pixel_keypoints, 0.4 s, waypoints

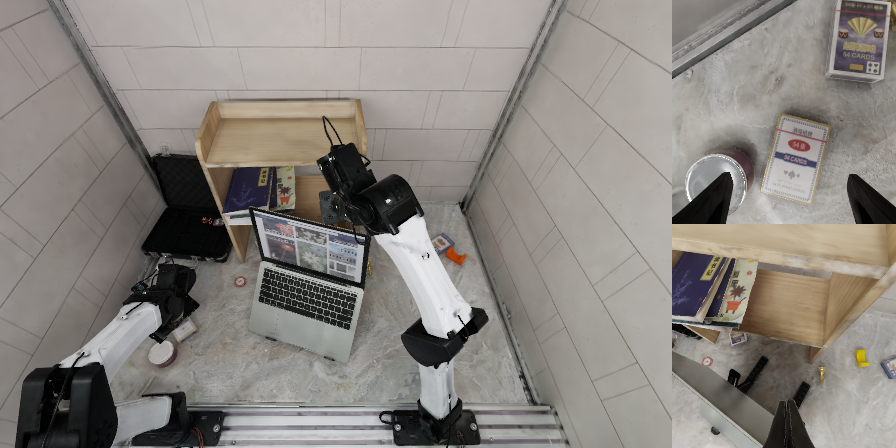R 6 -45 694, -18 -9 98, 97 -16 17, 0. L -452 260 863, -42 37 83, 55 -62 56, 79. Camera 909, 0 -65 -76

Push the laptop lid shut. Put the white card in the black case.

R516476498502475501511473500 L336632500350622497322661503
